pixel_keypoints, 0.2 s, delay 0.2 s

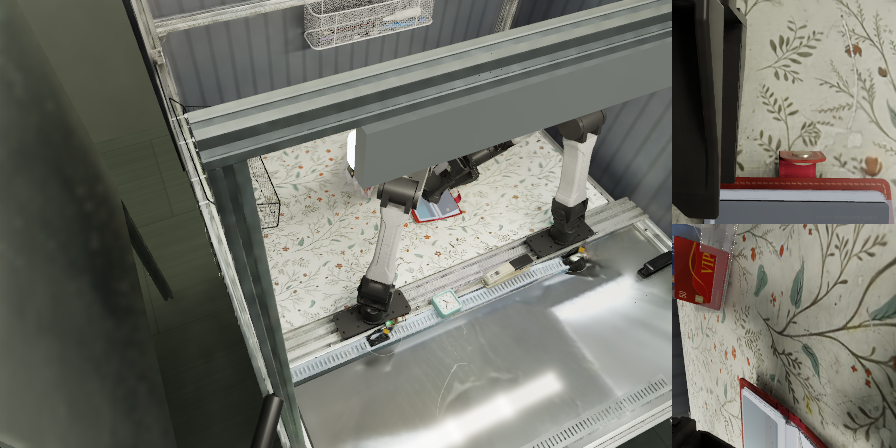R 356 -125 1504, -85 46 25, 46 42 78, 33. L 305 -69 1495, 64 30 71, 31 74 -59, 0. Camera 1173, 0 -60 -80

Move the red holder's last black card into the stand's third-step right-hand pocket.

R648415498610438494616452499 L577452504598478504595471504
